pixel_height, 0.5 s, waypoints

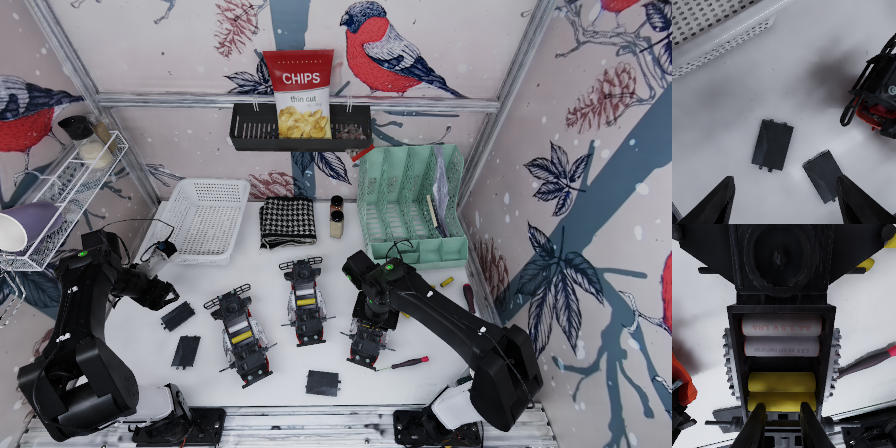R 114 777 328, 2 100 8, 95 1 -31, 22. L -418 744 391, 21 92 33, 87 -2 -50, 69. Camera 903, 2 77 64, 100 -3 0

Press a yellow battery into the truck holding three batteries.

R374325110497500497499 L164290159500500500501
